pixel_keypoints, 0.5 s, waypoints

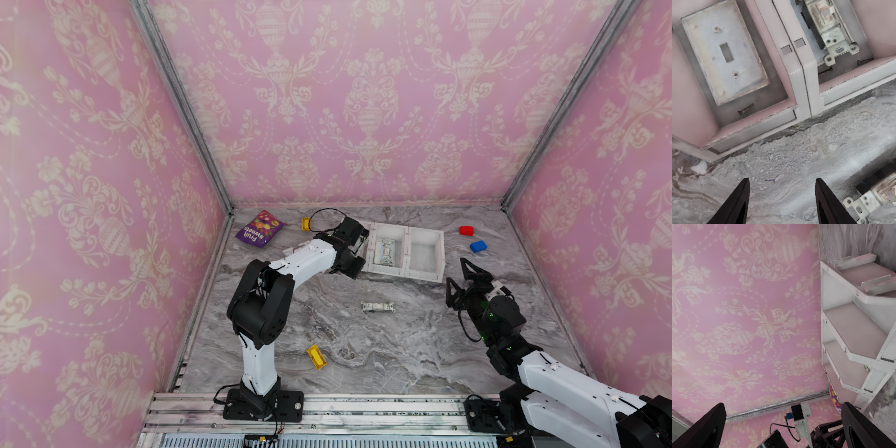R 331 130 802, -16 -67 72, -20 74 64, 80. L 51 137 942, 27 33 90, 81 42 -40, 45. Camera 897, -3 -65 -76

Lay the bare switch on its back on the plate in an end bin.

R643629500628554503613587497 L506583484530609459523587469
